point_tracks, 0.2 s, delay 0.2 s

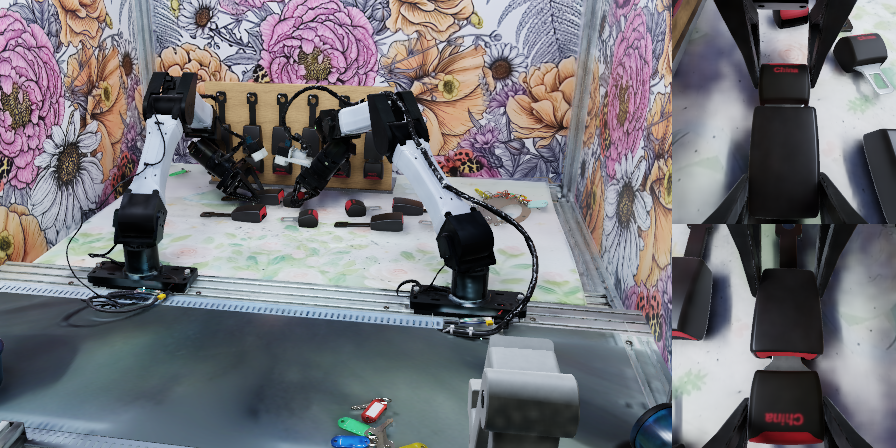R -93 -66 1658, -61 68 41, 19 -38 90, 50. L -195 -74 1679, 78 62 6, -22 36 -91, 47. Camera 595, 0 -93 -38
0: (327.3, 162.1, 1.609)
1: (294.4, 202.2, 1.627)
2: (301.3, 192.3, 1.690)
10: (219.2, 164.0, 1.672)
11: (253.0, 198.7, 1.649)
12: (261.7, 190.0, 1.710)

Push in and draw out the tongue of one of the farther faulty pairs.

0: (334.2, 163.4, 1.609)
1: (305.3, 202.3, 1.645)
2: (308.3, 198.4, 1.672)
10: (216.6, 163.6, 1.674)
11: (252.4, 196.5, 1.674)
12: (255.4, 193.4, 1.695)
